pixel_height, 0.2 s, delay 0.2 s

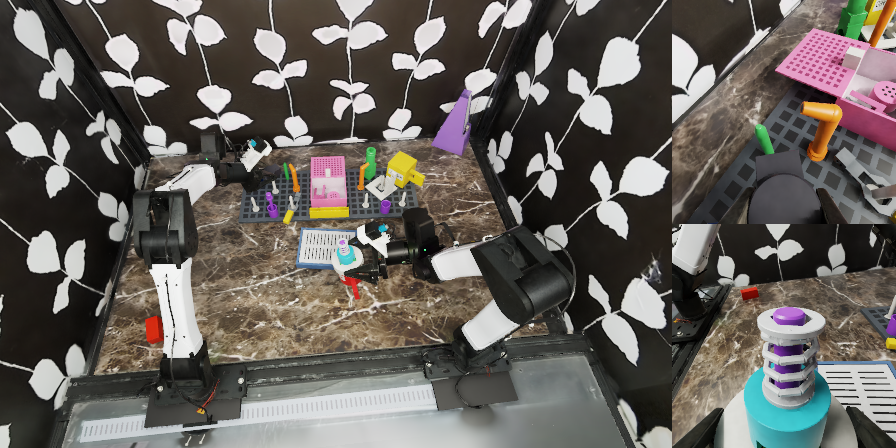R 22 758 396, -98 22 -3, 0 11 99, 75. L -206 784 696, 70 54 47, 55 2 -84, 36. Camera 880, -1 84 55, 100 1 0

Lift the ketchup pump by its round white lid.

R349259121500500500459 L271178076499502500464
